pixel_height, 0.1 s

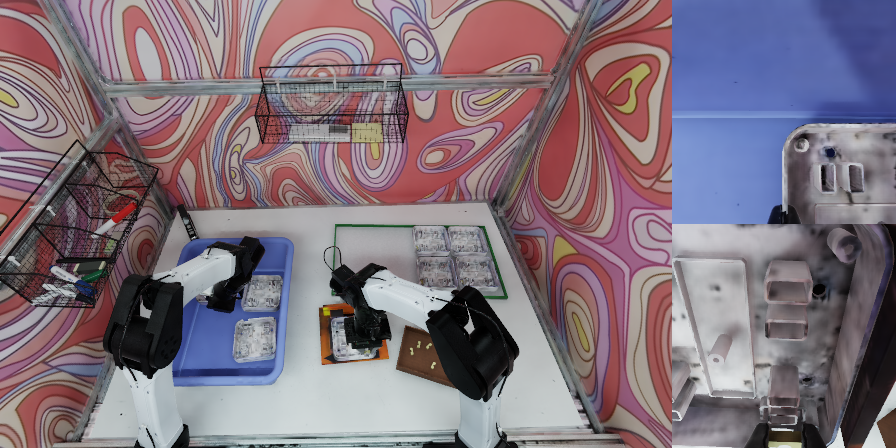R 53 828 329, 2 99 -16, 100 -1 9, 16. L -347 812 454, -58 81 8, 0 -10 99, 2. Camera 873, -2 75 66, 100 3 0

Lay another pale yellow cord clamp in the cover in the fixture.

R367349045500500500495 L213300065502500500498
